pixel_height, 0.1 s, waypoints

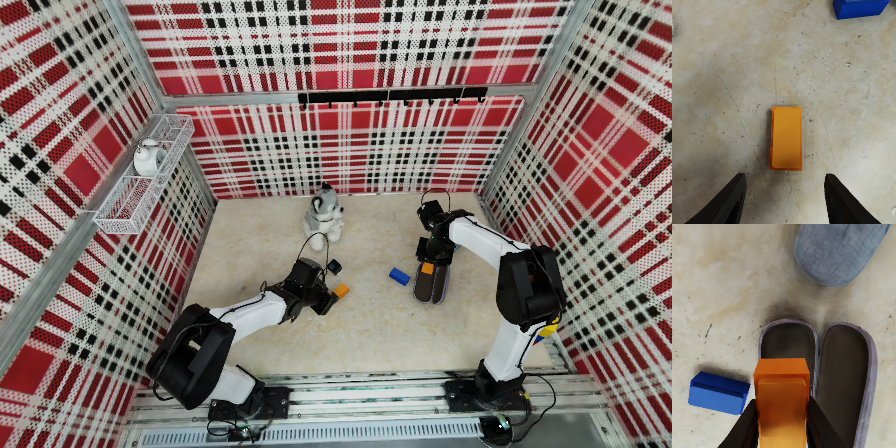R 284 795 507, 6 99 16, 94 0 -35, 30. L -37 815 413, 47 76 45, 69 0 -72, 58. Camera 881, -1 76 65, 100 2 0

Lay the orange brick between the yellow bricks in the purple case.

R427264068500500500493 L329293066500500500499
